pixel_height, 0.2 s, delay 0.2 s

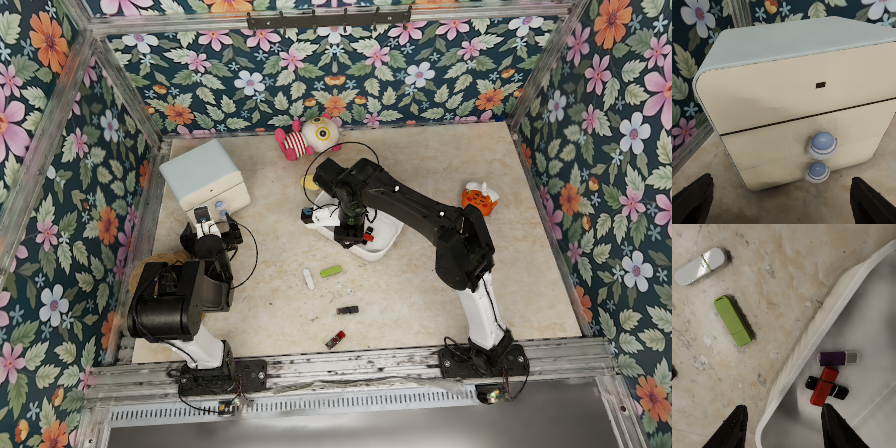R 17 885 458, -9 100 -1, 9 2 100, 47. L -340 893 503, -34 23 91, 94 8 33, 92. Camera 994, -1 87 49, 100 1 0

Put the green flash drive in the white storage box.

R334254092503476493501 L209222101
